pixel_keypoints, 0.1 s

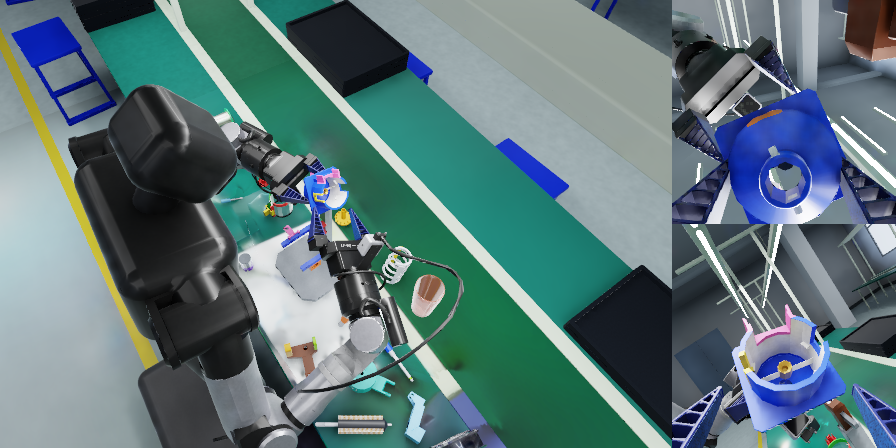R -4 -28 978, -23 -93 30, 78 1 62, 100. L -38 -78 1019, 78 47 -42, 62 -70 37, 76. Camera 1228, 0 -53 -84

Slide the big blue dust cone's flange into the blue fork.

R509547504474469502517472506 L446418499494433496472468502
